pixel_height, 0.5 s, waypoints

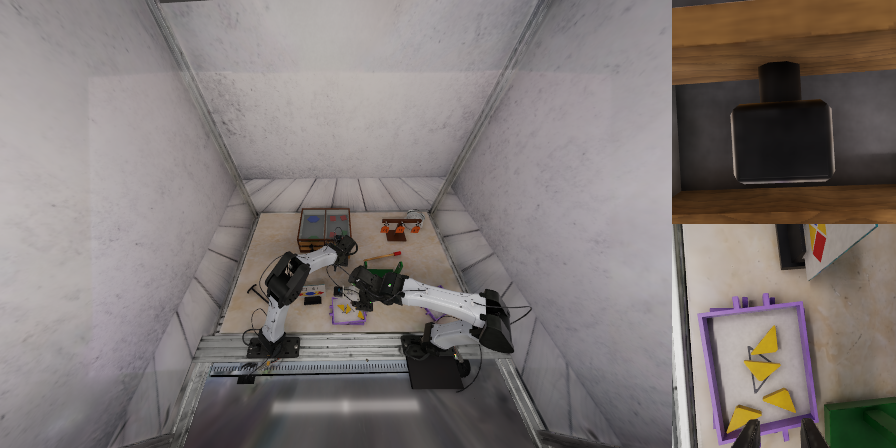R 67 757 259, -40 90 16, 6 -15 99, 25. L 4 860 493, -1 90 44, 100 4 -5, 52. Camera 902, 0 76 65, 100 0 0

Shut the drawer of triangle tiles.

R348319087483483500499 L337254052510498497501
